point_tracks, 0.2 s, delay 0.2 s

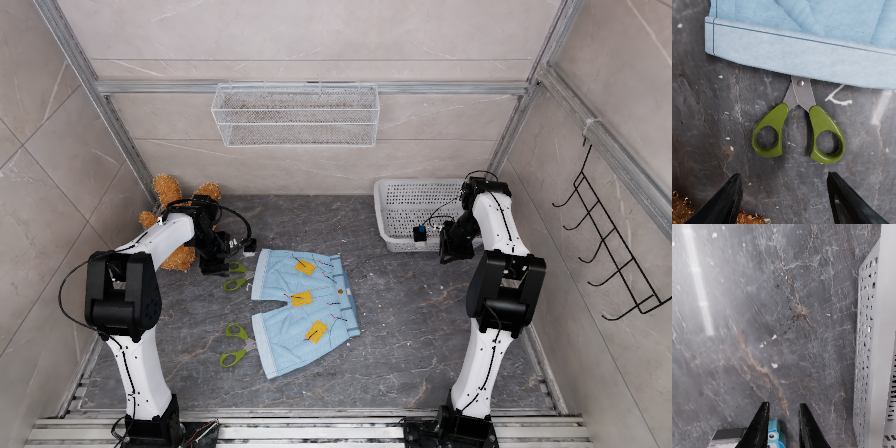R 290 88 912, -20 62 76, 8 -76 65, 23. L -317 113 972, 12 53 84, 14 83 -54, 64. Camera 883, 1 -65 -76
0: (465.8, 229.7, 0.821)
1: (444.8, 263.6, 0.898)
2: (442.9, 250.5, 0.926)
10: (207.0, 243.5, 0.871)
11: (224.8, 276.9, 0.950)
12: (225.9, 250.7, 0.995)

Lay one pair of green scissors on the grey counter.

0: (465.7, 230.0, 0.820)
1: (444.5, 263.8, 0.897)
2: (442.6, 251.0, 0.924)
10: (208.1, 244.3, 0.873)
11: (226.1, 278.7, 0.947)
12: (227.7, 252.9, 0.995)
